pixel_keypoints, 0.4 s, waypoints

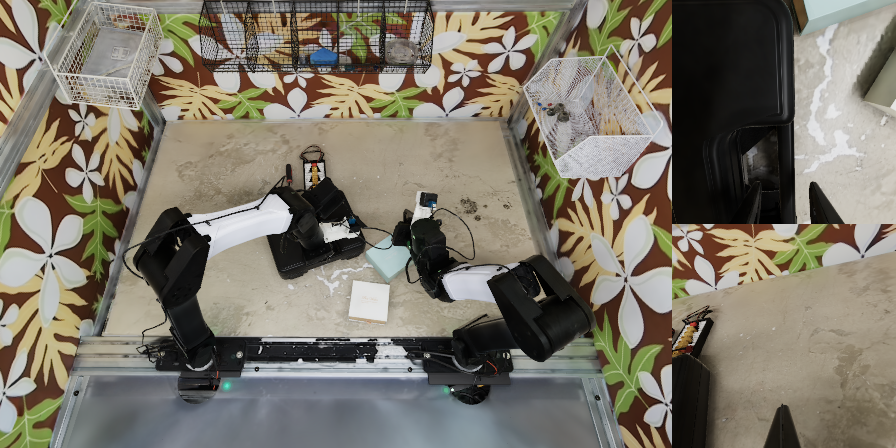R 178 -24 966, -13 -62 78, 97 7 22, 0. L -33 72 947, 24 46 86, 30 80 -51, 34. Camera 928, -2 -49 -87

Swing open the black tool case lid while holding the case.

R581533497564485499571487499 L472518505490558509484535504
